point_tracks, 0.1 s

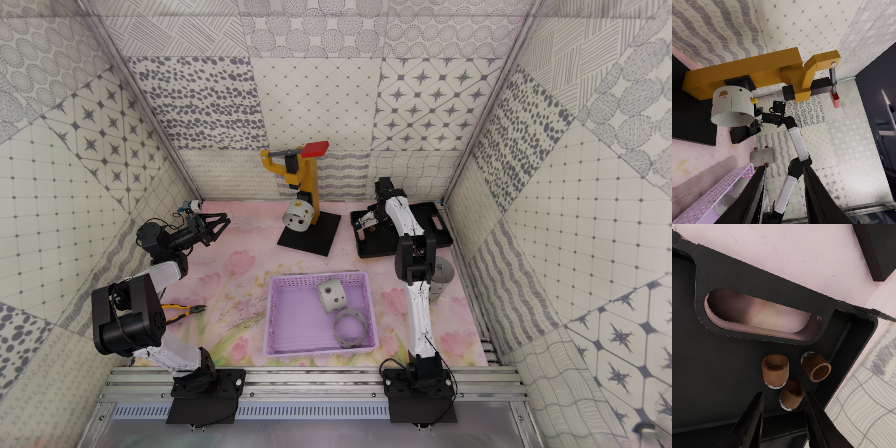R 161 -5 1077, -12 34 93, -43 -86 26, 35. L -349 -14 802, 82 -48 30, 6 -47 -88, 32. Camera 895, 1 -63 -78
0: (382.8, 211.7, 0.965)
1: (377.5, 228.5, 1.070)
2: (371.4, 217.2, 1.084)
10: (185.4, 238.4, 0.765)
11: (221.3, 215.2, 0.779)
12: (226.7, 223.3, 0.825)

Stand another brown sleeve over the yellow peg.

0: (380.8, 215.1, 0.989)
1: (376.0, 231.8, 1.091)
2: (370.0, 220.8, 1.107)
10: (185.5, 238.4, 0.765)
11: (221.3, 215.2, 0.779)
12: (226.8, 223.3, 0.825)
